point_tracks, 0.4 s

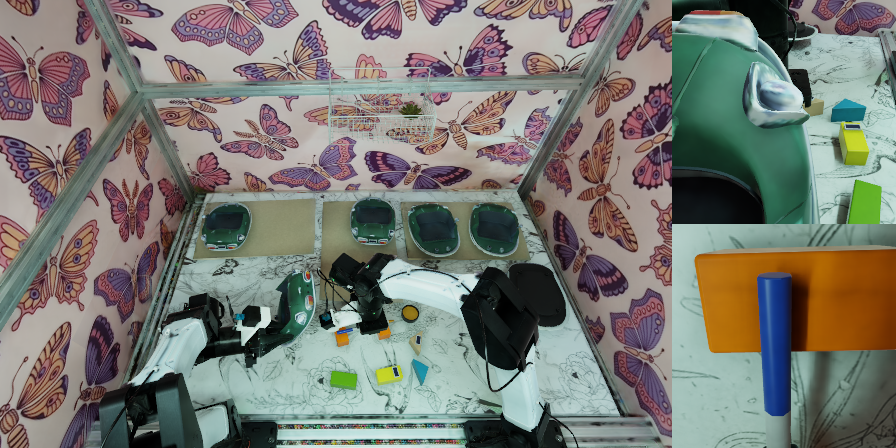R 74 257 878, -3 65 76, -23 -74 63, 7. L -105 233 746, 96 -5 27, 22 75 -62, 19. Camera 883, -2 -63 -77
0: (370.3, 303.2, 0.787)
1: (367.0, 331.2, 0.869)
2: (363.9, 321.2, 0.887)
10: (228.5, 341.0, 0.713)
11: (288.2, 341.5, 0.734)
12: (285.8, 324.3, 0.758)

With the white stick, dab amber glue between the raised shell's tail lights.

0: (370.3, 302.5, 0.787)
1: (368.1, 333.4, 0.864)
2: (363.2, 317.3, 0.892)
10: (228.5, 341.0, 0.713)
11: (287.6, 337.3, 0.740)
12: (286.4, 328.5, 0.752)
